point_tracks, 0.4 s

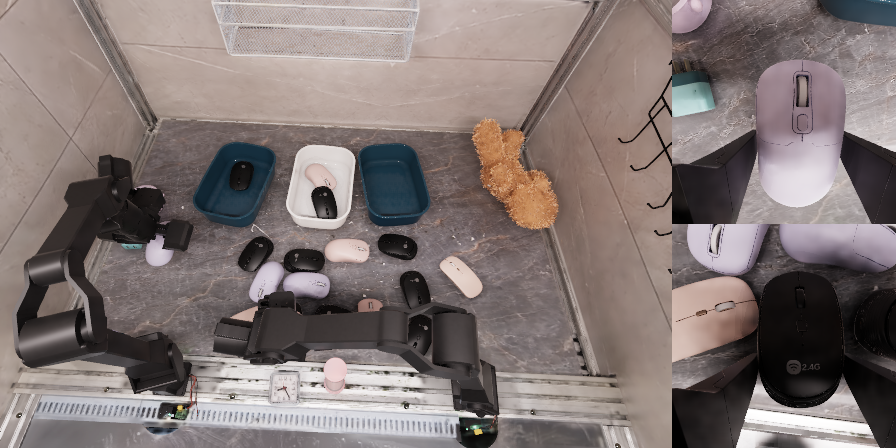R -101 229 775, -4 17 98, 100 -6 5, 57. L -395 40 828, 2 35 94, 99 13 -7, 54. Camera 821, 2 -52 -85
0: (282.6, 340.4, 0.657)
1: (270.1, 333.9, 0.773)
2: (306.4, 331.0, 0.777)
10: (132.8, 223.0, 0.715)
11: (177.0, 244.0, 0.825)
12: (145.6, 239.7, 0.830)

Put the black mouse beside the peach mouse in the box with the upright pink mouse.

0: (281.2, 337.0, 0.637)
1: (272.6, 330.4, 0.753)
2: (301.8, 328.1, 0.757)
10: (132.7, 223.1, 0.715)
11: (174.0, 243.5, 0.826)
12: (148.5, 240.0, 0.829)
